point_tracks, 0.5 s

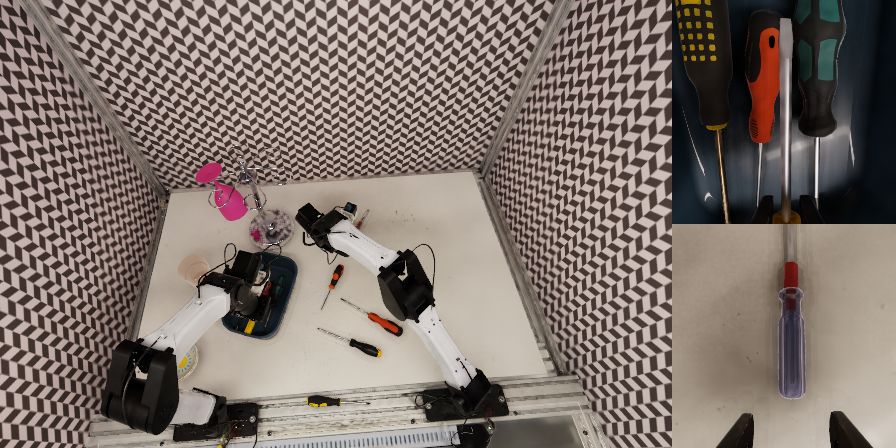R 24 56 1093, 28 11 96, 88 38 -30, 42. L -216 235 968, 8 41 91, 96 22 -18, 14. Camera 993, -3 -55 -84
0: (332.8, 239.8, 0.978)
1: (335.1, 238.4, 1.102)
2: (352.9, 246.2, 1.084)
10: (243.0, 300.8, 0.859)
11: (262.7, 311.7, 0.965)
12: (251.1, 308.5, 0.971)

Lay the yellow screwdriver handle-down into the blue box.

0: (336.3, 239.7, 1.006)
1: (337.9, 238.4, 1.129)
2: (355.2, 246.2, 1.112)
10: (247.9, 301.3, 0.891)
11: (264.4, 310.5, 0.999)
12: (257.8, 308.7, 1.002)
